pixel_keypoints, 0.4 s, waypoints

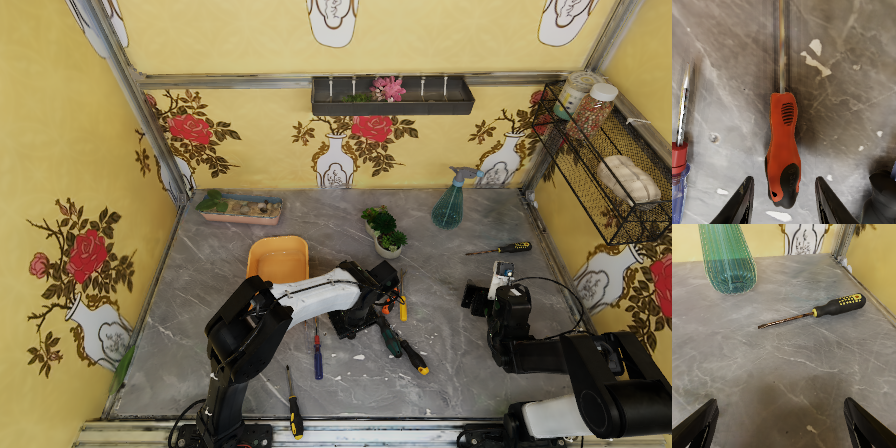R 391 161 920, 18 -41 89, 98 13 -14, 92. L 35 255 887, -4 56 83, 90 -33 27, 45. Camera 882, -2 -64 -77

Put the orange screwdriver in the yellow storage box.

L517632522523650519503664522
